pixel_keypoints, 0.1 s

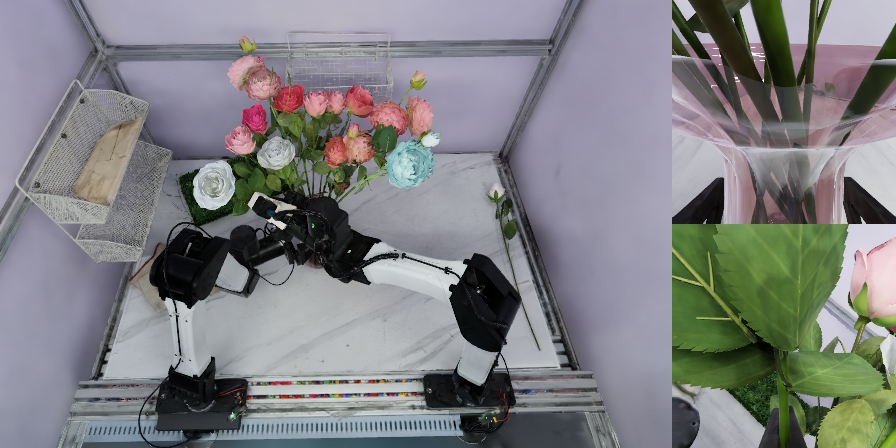R -150 -54 848, -77 -50 39, 52 -85 -8, 1. L -59 17 1029, 90 -36 25, 44 74 -51, 77. Camera 994, -1 -56 -83

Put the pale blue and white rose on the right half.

R471499423424452415428443415 L433536500484529502471491498
